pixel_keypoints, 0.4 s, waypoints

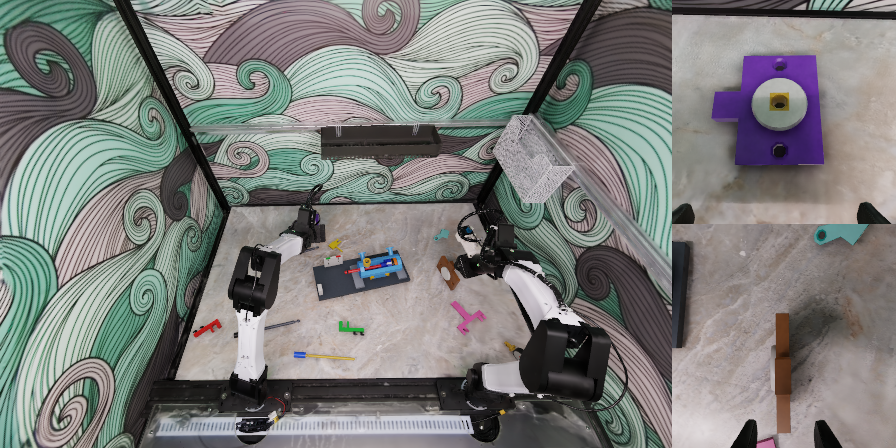R 406 131 876, -11 18 98, 96 -22 15, 32. L -109 31 1076, -2 -9 100, 100 -6 1, 92. Camera 905, -2 -64 -77

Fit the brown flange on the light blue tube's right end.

R639559556612564549623559547 L470518500485511500460513500
